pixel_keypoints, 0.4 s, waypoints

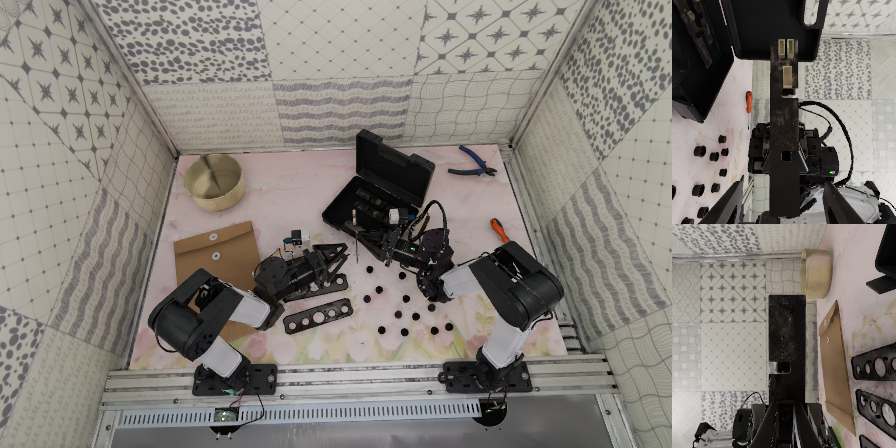R 67 33 934, -91 -33 23, 2 53 85, 11. L 13 73 912, 86 -44 26, -2 -52 -85, 55. Camera 977, -2 -51 -86

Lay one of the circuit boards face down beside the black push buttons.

R572544500527517505526522495 L475579500518532495518556501
